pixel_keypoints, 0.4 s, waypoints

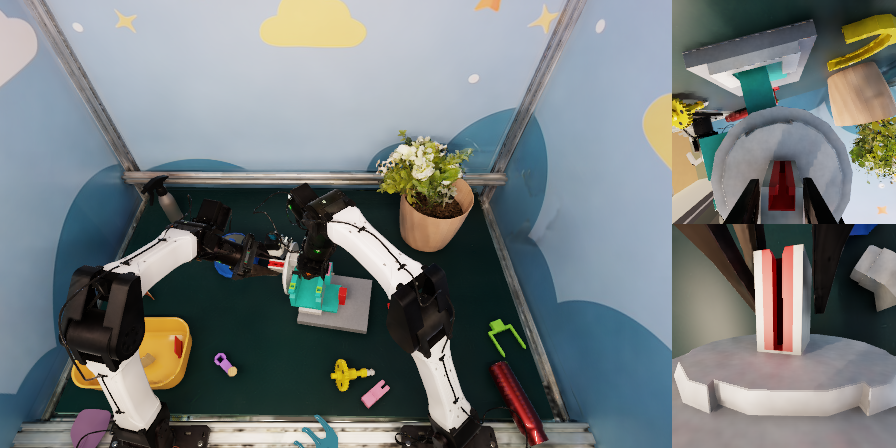R -65 110 867, -25 58 77, 15 -76 63, 35. L -151 104 879, 87 32 37, 16 -90 41, 32. Camera 898, 0 -63 -77

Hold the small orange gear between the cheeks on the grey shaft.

R484527500471580503476555497 L390542499440548499436578498
